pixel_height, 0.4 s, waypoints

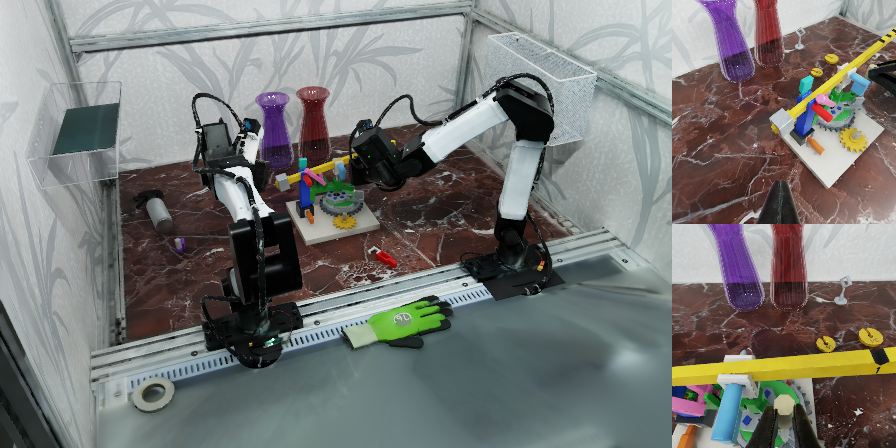R 52 706 1190, -36 40 84, 93 4 38, 12. L -172 642 1054, 29 47 84, 95 0 -33, 0. Camera 861, 0 60 80, 100 0 0

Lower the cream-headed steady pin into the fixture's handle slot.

R355163162515505505488 L260173218500500500500
